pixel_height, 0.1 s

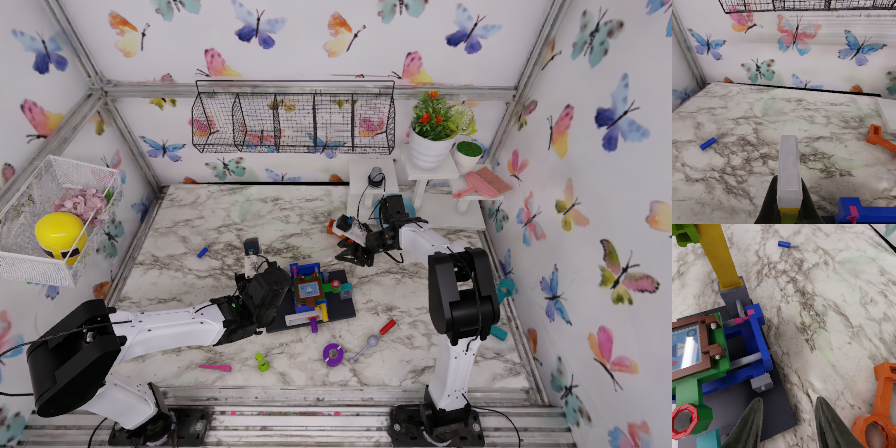R 23 752 523, -81 58 14, 17 0 98, 37. L -182 694 459, -21 25 94, 98 1 21, 10. Camera 881, 1 77 63, 100 -1 0

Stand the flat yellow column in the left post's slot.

R342251130500500500499 L260260178500500501490
